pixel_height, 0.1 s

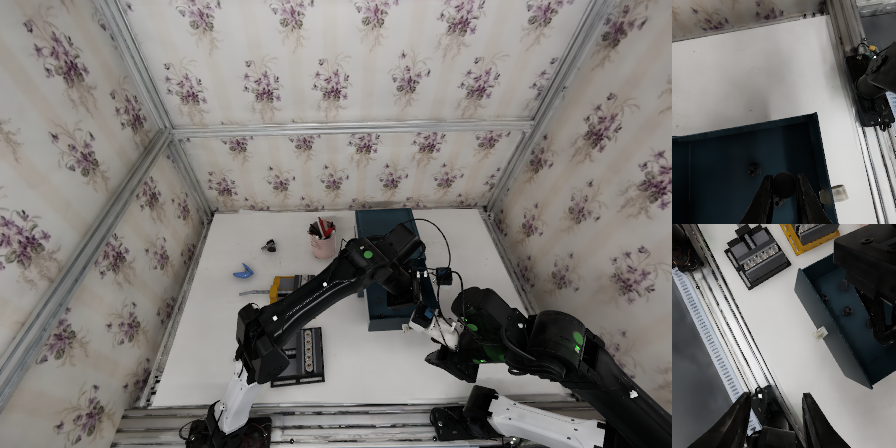R 190 631 216, -44 86 24, 46 -1 89, 39. L 186 663 350, 61 79 0, -10 8 -99, 15. Camera 904, -1 75 66, 100 2 0

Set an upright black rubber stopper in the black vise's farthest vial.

R434350273500500500501 L406293262494482505485
